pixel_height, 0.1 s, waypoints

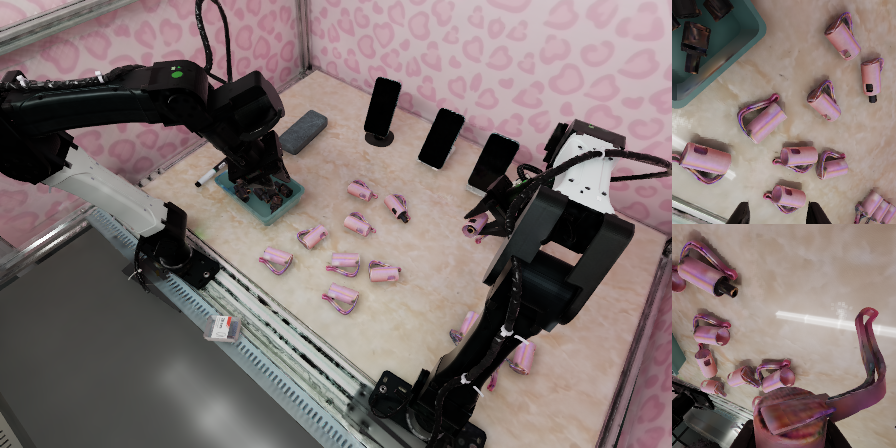R 277 585 422, -47 86 18, 61 47 -64, 31. L -111 532 484, 40 90 17, 89 -43 14, 28. Camera 733, 0 81 58, 100 0 0

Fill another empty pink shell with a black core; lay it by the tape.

R489232144494494490469 L275184183496502511501
